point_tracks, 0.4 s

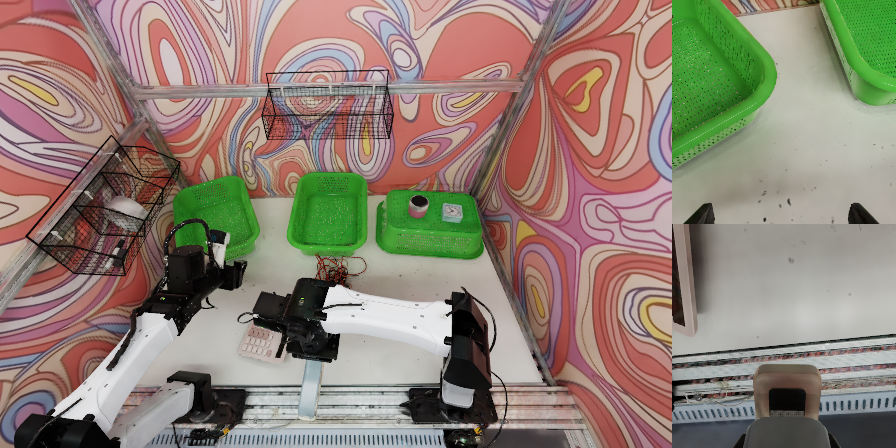R -44 287 653, 1 65 76, 99 10 -9, 34. L -286 107 804, 17 -25 95, 98 14 -14, 66. Camera 853, -3 -65 -76
0: (312.8, 332.6, 0.561)
1: (304.6, 350.5, 0.655)
2: (328.4, 353.8, 0.650)
10: (206.3, 281.6, 0.690)
11: (246.8, 265.2, 0.798)
12: (217.9, 260.1, 0.810)

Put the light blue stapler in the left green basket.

0: (319.0, 276.1, 0.647)
1: (319.8, 298.6, 0.742)
2: (326.4, 302.4, 0.735)
10: (229.4, 293.5, 0.656)
11: (273.6, 285.1, 0.757)
12: (246.7, 274.2, 0.782)
